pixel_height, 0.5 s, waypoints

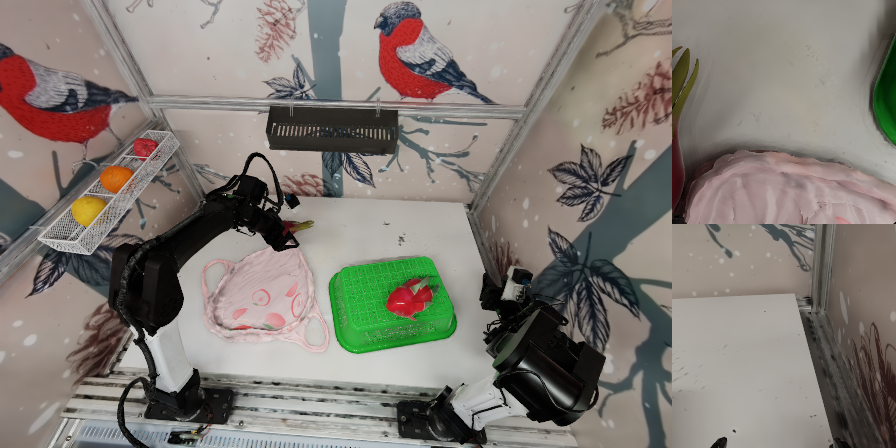R 455 686 365, 12 20 97, 99 1 -13, 44. L -147 658 500, 54 81 24, 55 -13 -83, 90. Camera 814, 0 77 64, 100 0 0

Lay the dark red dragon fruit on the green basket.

R495279128500500500501 L258221116494516495501
